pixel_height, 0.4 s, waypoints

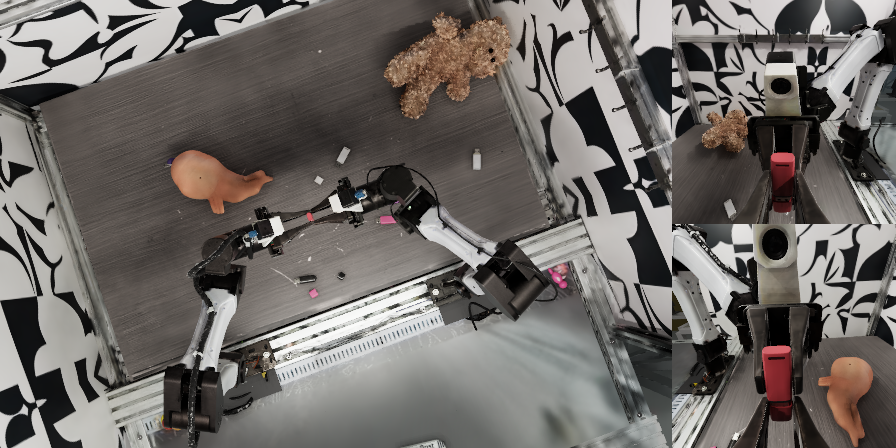R -46 1141 74, -94 2 -34, -33 3 94, 17. L -63 1116 67, 94 -3 35, 35 -1 -94, 17. Camera 1389, 0 100 5, 100 0 0

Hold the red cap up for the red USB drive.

R315217253502500502493 L307218242483501497493
